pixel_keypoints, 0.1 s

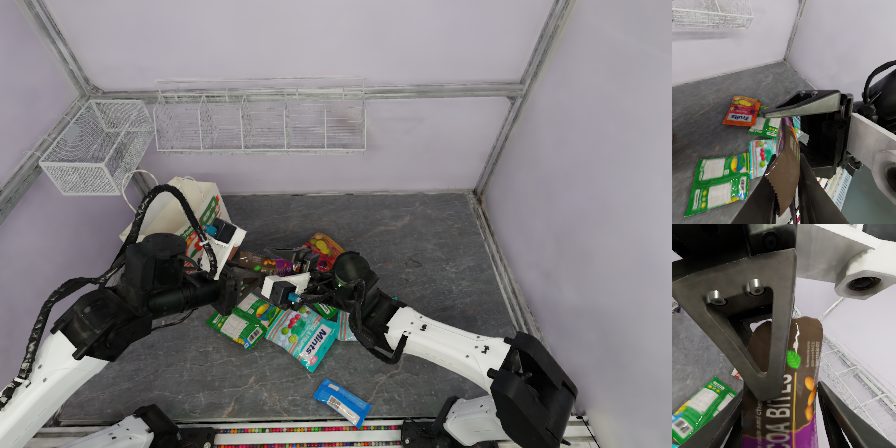R -133 84 666, -94 -29 19, 27 -96 -11, 65. L -148 95 636, 69 -10 72, 70 32 -64, 18. Camera 881, 0 -64 -77

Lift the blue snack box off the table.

R496599500432602500444536499 L342585514411565521401557513
